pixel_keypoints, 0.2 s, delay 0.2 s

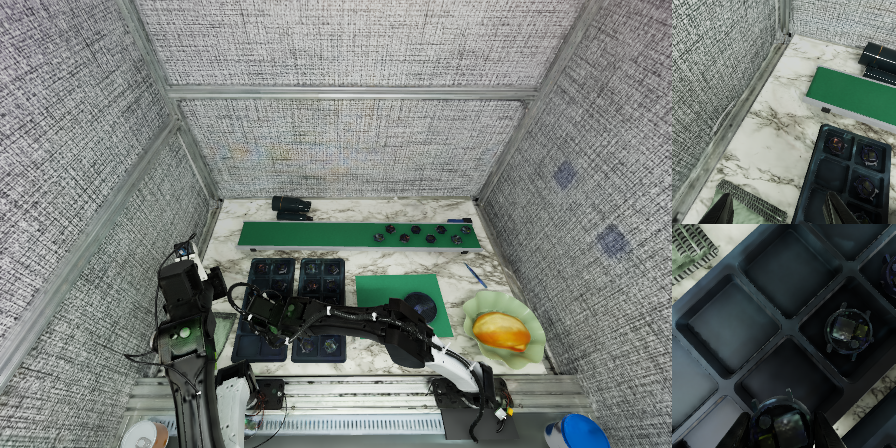R -185 294 833, -37 30 88, 69 -55 47, 36. L -330 128 696, -33 -25 91, 92 -29 25, 52. Camera 885, 1 -64 -77

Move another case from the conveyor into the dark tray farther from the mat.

R446646517433652521445636513 L363611500385568502352584499
